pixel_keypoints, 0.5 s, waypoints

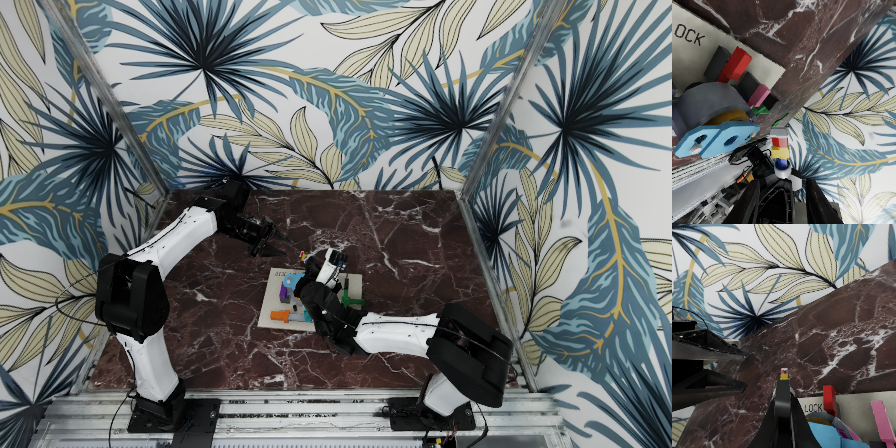R -64 108 817, -26 -60 76, 82 28 50, 9. L -131 65 845, 82 40 40, 48 -87 -12, 32. Camera 890, 1 -62 -79

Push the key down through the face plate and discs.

R490602465470558479476559474 L392535428440557451425583450
